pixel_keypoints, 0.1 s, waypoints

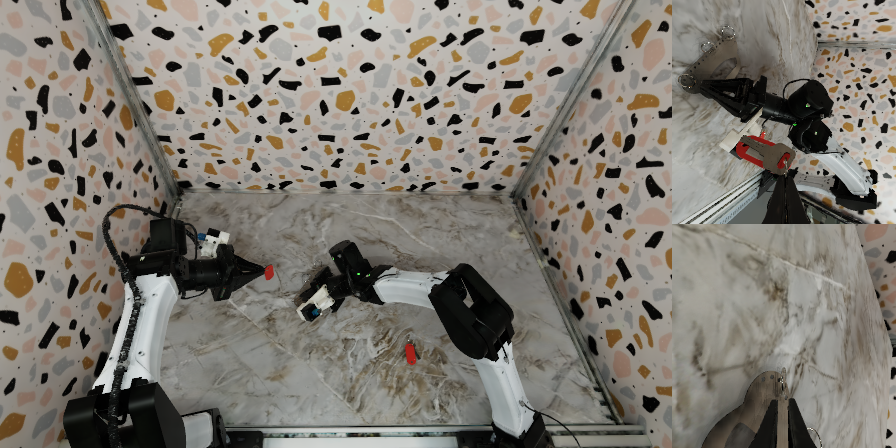R -80 189 941, -80 32 52, -46 -87 -17, 8. L -162 96 748, 79 1 62, 42 -75 -51, 2. Camera 875, 2 -64 -77

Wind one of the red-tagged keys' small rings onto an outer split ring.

R502595506468615505464605507 L365576499424565502421573497
